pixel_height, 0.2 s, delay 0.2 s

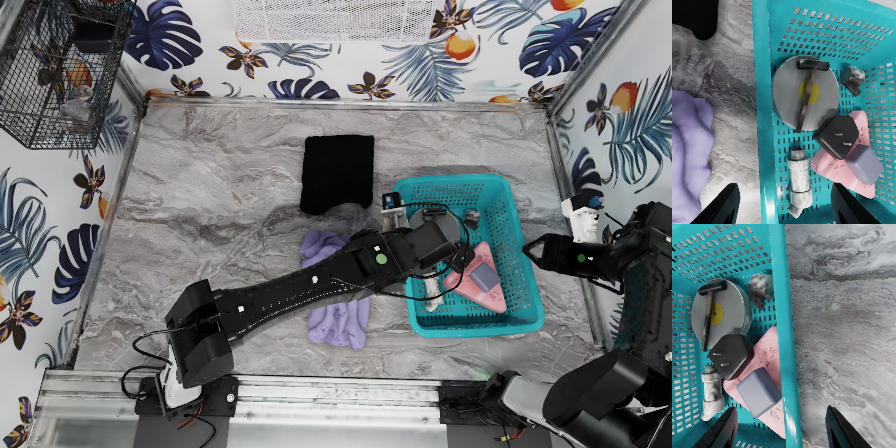R 398 725 266, -32 84 44, 93 37 -3, 58. L 136 719 268, 31 82 48, 94 -35 1, 61. Camera 871, 0 91 41, 100 1 0

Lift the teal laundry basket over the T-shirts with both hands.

R541252147500500500501 L401253143494495500499
